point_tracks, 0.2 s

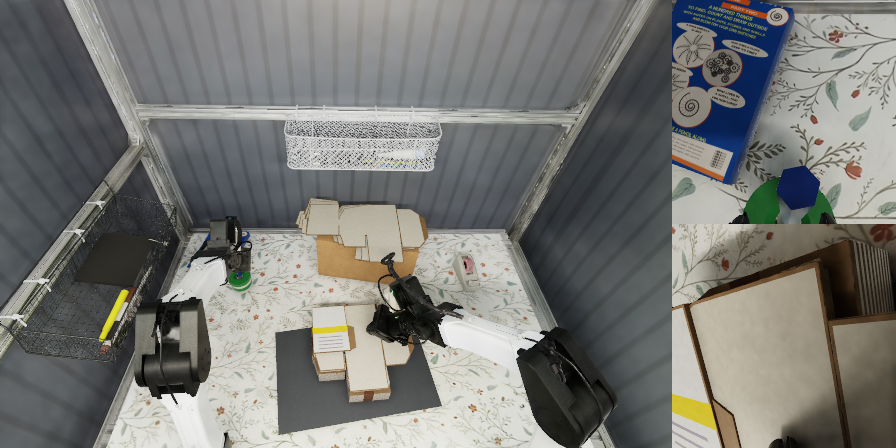R 92 273 878, -56 34 75, 78 53 34, 0. L -291 102 977, -13 8 99, 99 1 13, 31. Camera 902, 0 -69 -72
0: (404.1, 323.3, 0.788)
1: (368.3, 326.9, 0.875)
2: (374.0, 330.1, 0.882)
10: (228.2, 260.5, 0.859)
11: (244.9, 259.2, 0.981)
12: (226.6, 259.3, 0.974)

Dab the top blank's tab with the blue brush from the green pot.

0: (404.6, 325.1, 0.790)
1: (369.4, 329.6, 0.877)
2: (375.2, 332.8, 0.884)
10: (229.2, 259.9, 0.868)
11: (246.2, 258.2, 0.990)
12: (228.6, 258.2, 0.984)
